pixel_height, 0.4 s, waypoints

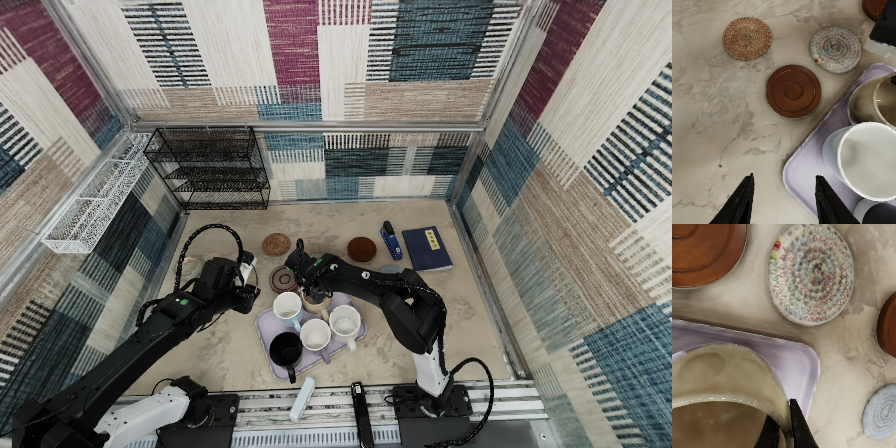R -45 822 419, 5 91 40, 70 -32 64, 8. L -251 733 360, 21 79 58, 94 1 -34, 44. Camera 901, -1 78 63, 100 1 0

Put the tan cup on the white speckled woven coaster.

R322272122505497504492 L250290168500500500499
